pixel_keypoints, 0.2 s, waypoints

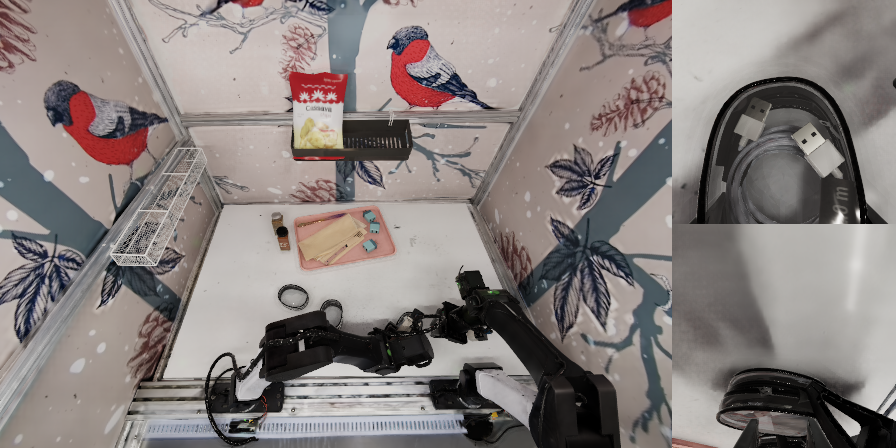R 294 315 809, -38 55 74, -18 74 -64, 25. L 214 346 841, 42 4 90, 79 47 -39, 70. Camera 887, -1 -65 -76

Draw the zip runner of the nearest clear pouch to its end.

R626637534595647520596665528 L560688500581679502557654498
